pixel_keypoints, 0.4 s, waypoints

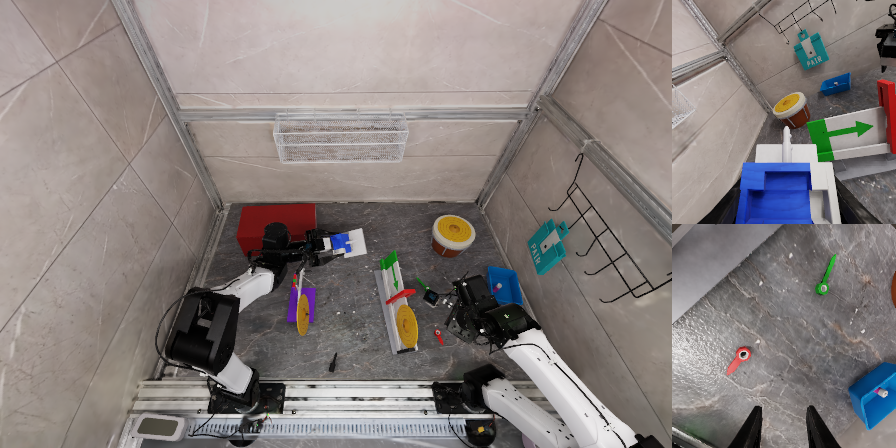R 340 266 787, 6 27 96, 54 -81 20, 33. L 4 60 808, 97 -14 21, 18 97 -15, 56. Camera 901, 0 -64 -77

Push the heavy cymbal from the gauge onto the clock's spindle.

R632655462613653477614619470 L461541500503540504500522496
